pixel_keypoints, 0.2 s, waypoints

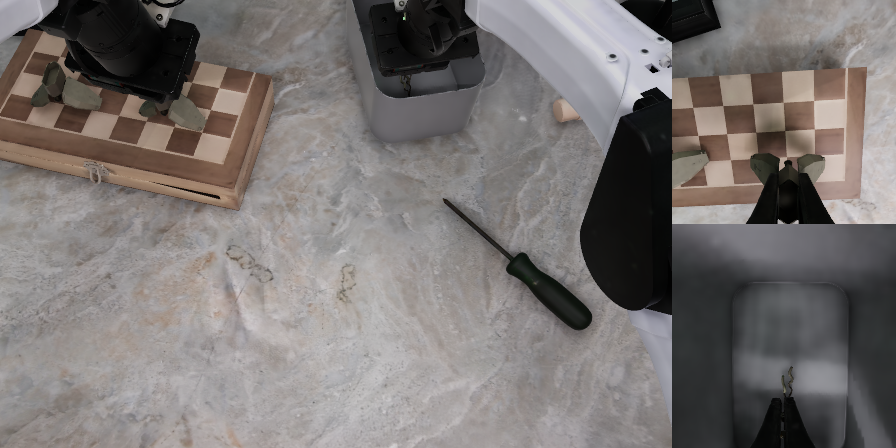R 79 -184 737, -9 7 99, 98 -17 10, 3. L -167 -134 643, 8 18 98, 96 27 -12, 14. Camera 630, 2 -44 -90

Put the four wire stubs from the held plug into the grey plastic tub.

R599201513567267511583263510 L281212505340303505321295503
